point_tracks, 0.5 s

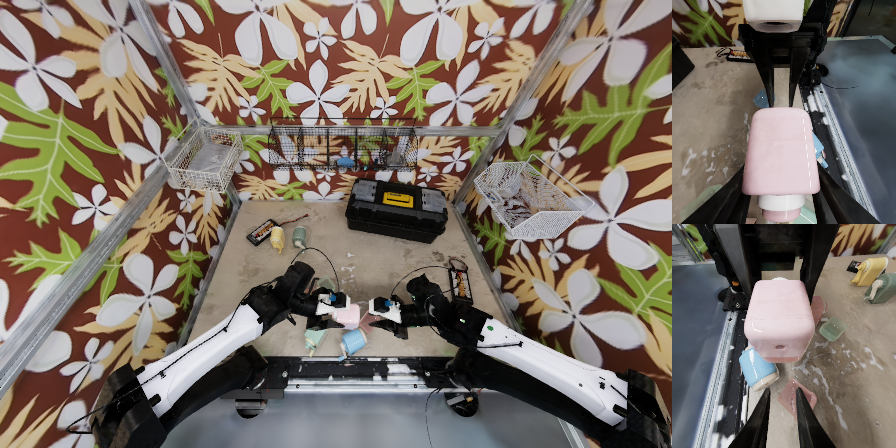R 109 279 616, -81 32 50, 9 -77 64, 26. L 13 262 605, 82 41 40, -8 77 -63, 54. Camera 795, 0 -63 -78
0: (413.6, 315.2, 0.556)
1: (373.2, 327.8, 0.601)
2: (372.9, 311.2, 0.631)
10: (303.9, 304.3, 0.557)
11: (339.7, 328.9, 0.582)
12: (341.5, 302.1, 0.628)

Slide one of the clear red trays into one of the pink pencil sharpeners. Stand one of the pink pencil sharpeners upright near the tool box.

0: (415.8, 317.5, 0.557)
1: (376.2, 331.6, 0.602)
2: (375.5, 315.2, 0.632)
10: (303.7, 304.6, 0.559)
11: (339.9, 321.2, 0.596)
12: (340.6, 309.5, 0.617)
